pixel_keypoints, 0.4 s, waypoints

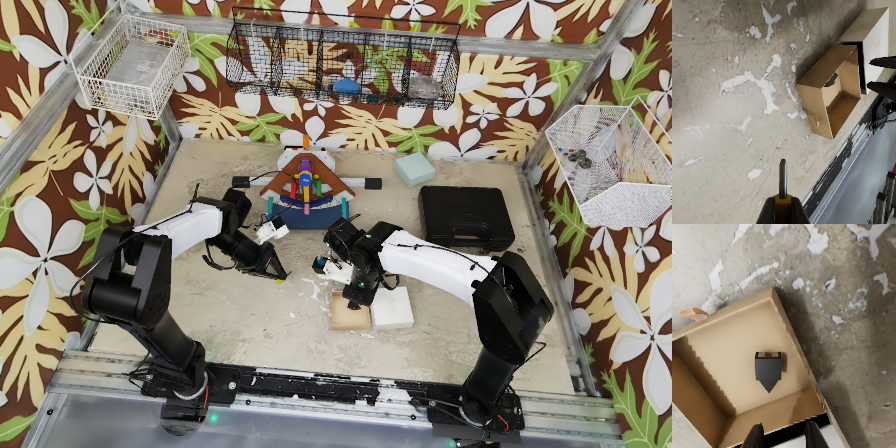R 55 162 872, -6 51 86, 36 -79 49, 24. L -130 120 872, 68 58 45, 63 -15 -76, 11. Camera 876, 3 -57 -82

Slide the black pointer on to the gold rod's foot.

R518580496512624496520595498 L386523505434558500429564488
